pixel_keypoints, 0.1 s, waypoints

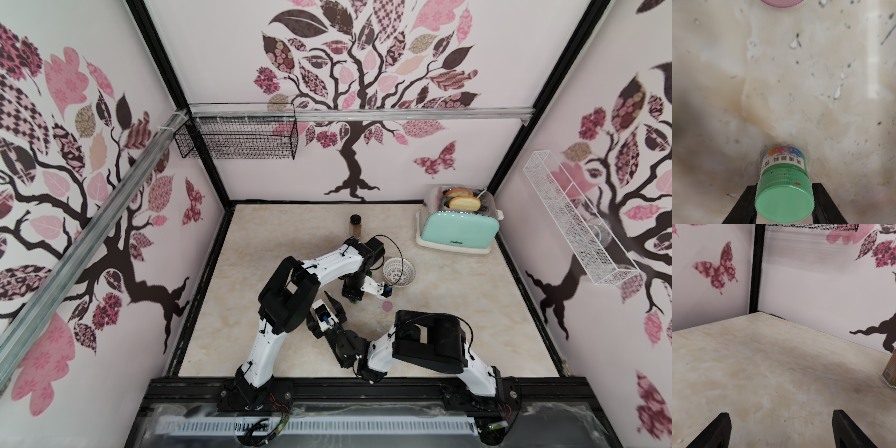R -57 231 813, -50 -67 55, 86 -49 18, 65. L 59 237 910, 0 65 76, -25 73 -63, 34. Camera 885, -2 -65 -76

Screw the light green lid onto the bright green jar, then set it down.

R501668499468627499494603501 L519579503516613508519598497
